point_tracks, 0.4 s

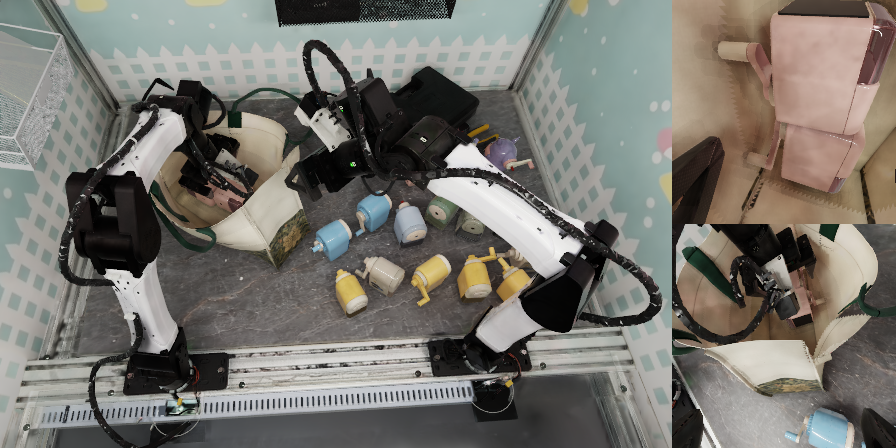R -44 -96 716, -68 5 73, 60 -53 60, 94. L -264 -108 943, 8 35 93, -44 85 -28, 94. Camera 873, 0 -49 -87
0: (361.1, 156.6, 0.629)
1: (288.6, 183.9, 0.682)
2: (330.7, 154.2, 0.750)
10: (199.1, 149.2, 0.831)
11: (206.6, 197.5, 0.927)
12: (232.6, 156.2, 0.959)

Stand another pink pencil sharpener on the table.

0: (361.1, 156.6, 0.629)
1: (288.5, 184.0, 0.682)
2: (330.9, 154.1, 0.751)
10: (199.2, 149.2, 0.832)
11: (206.5, 198.0, 0.927)
12: (232.5, 156.7, 0.960)
